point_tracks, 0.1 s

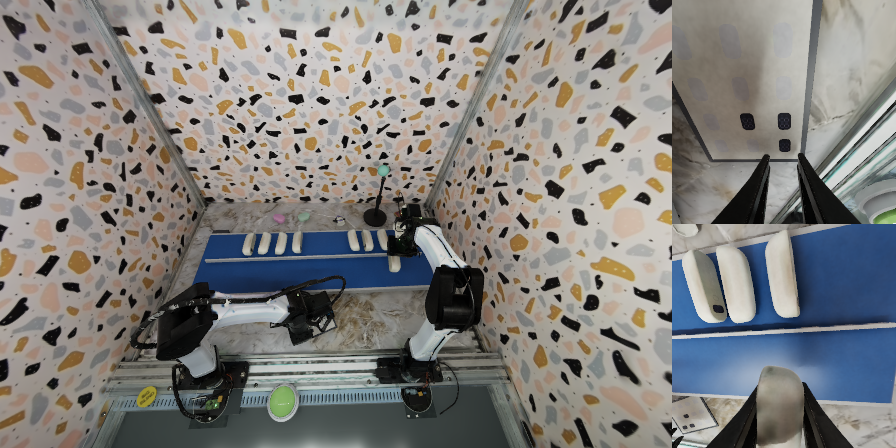R 222 112 903, -15 43 89, 99 12 11, 36. L -121 367 794, -5 65 76, 38 72 -58, 27. Camera 873, 3 -66 -75
0: (407.0, 241.7, 0.796)
1: (386.8, 252.3, 0.899)
2: (400.7, 253.8, 0.906)
10: (297.8, 320.8, 0.703)
11: (302.4, 339.6, 0.780)
12: (298.4, 325.8, 0.808)

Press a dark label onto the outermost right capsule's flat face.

0: (406.8, 242.0, 0.798)
1: (388.7, 253.0, 0.902)
2: (398.5, 254.1, 0.906)
10: (298.9, 321.9, 0.711)
11: (303.5, 340.4, 0.788)
12: (299.4, 326.8, 0.816)
